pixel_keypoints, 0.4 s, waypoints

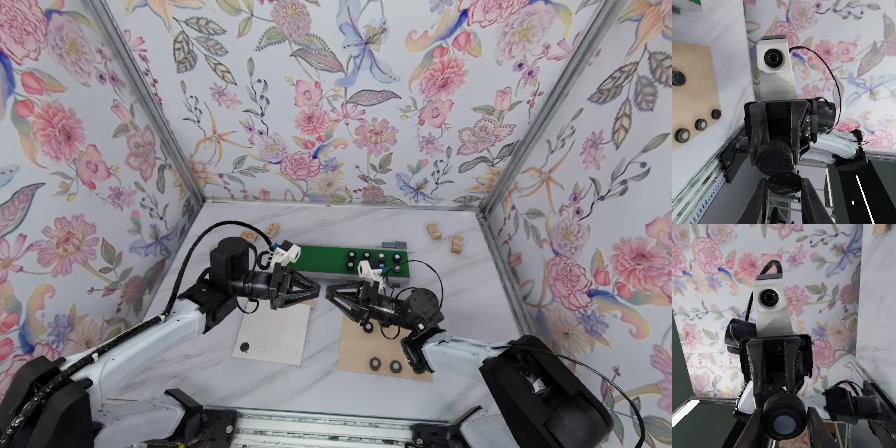R -5 155 619, -96 -27 7, -14 68 72, 29. L -49 146 608, 99 13 9, 15 -63 -76, 24. Camera 809, -1 -65 -76

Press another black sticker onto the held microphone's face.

R550627500499596504497611496 L423591512480594518478606509
